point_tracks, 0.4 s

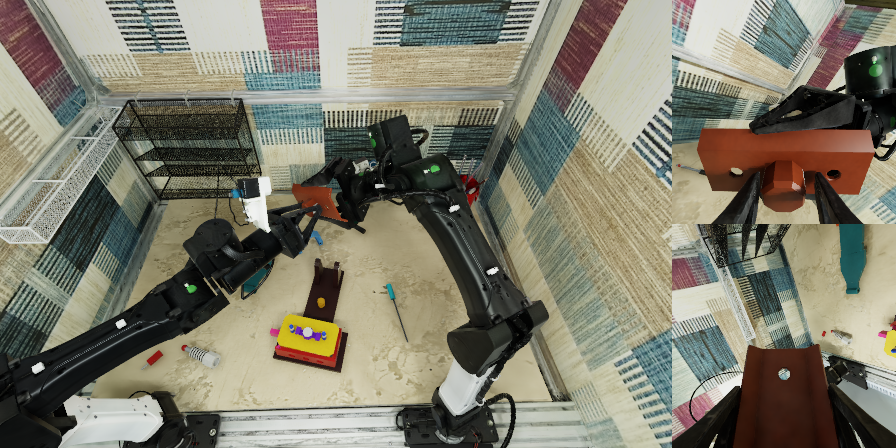R -38 -46 646, -85 17 49, 41 79 45, 72. L -50 -26 621, 70 -59 40, 59 15 -80, 43. Camera 881, -2 -63 -77
0: (372.8, 185.9, 0.587)
1: (305.3, 179.5, 0.626)
2: (326.4, 219.0, 0.667)
10: (257.1, 250.5, 0.572)
11: (317.9, 212.3, 0.596)
12: (300.2, 208.2, 0.646)

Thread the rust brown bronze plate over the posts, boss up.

0: (372.9, 185.8, 0.587)
1: (310.3, 188.7, 0.635)
2: (322.0, 210.5, 0.658)
10: (256.6, 249.5, 0.572)
11: (311.0, 209.9, 0.613)
12: (305.4, 208.5, 0.629)
